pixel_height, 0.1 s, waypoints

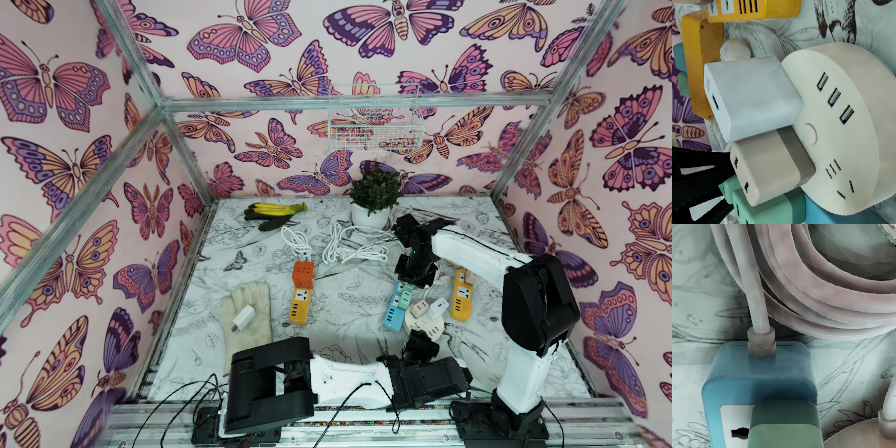R 210 742 378, -1 100 -1, 91 0 -42, 26. L 209 713 225, 39 52 76, -25 85 -46, 0. Camera 802, -1 77 64, 100 1 0

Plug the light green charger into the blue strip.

R409285056500500500513 L421334089500499500500
